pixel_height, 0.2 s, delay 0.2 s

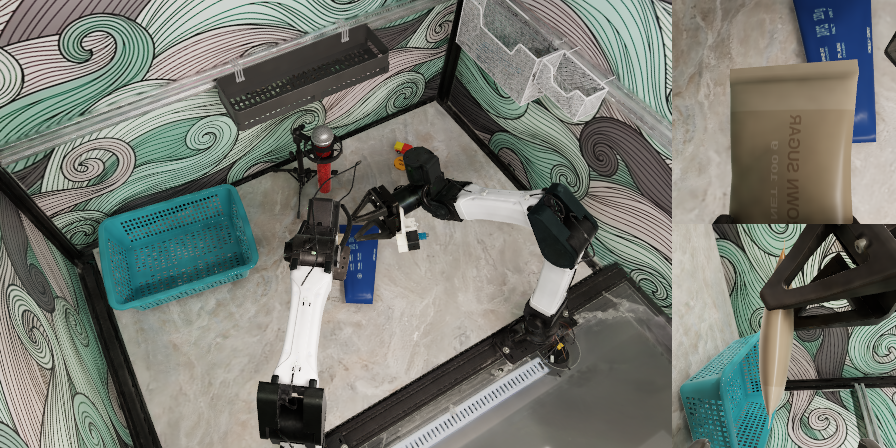R 40 946 581, -86 12 -49, -18 -98 7, 61. L -32 948 499, 3 91 42, 98 5 -17, 49. Camera 1189, -1 85 53, 100 1 0

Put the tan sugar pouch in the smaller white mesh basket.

R359228243500498500501 L324258248505499500489
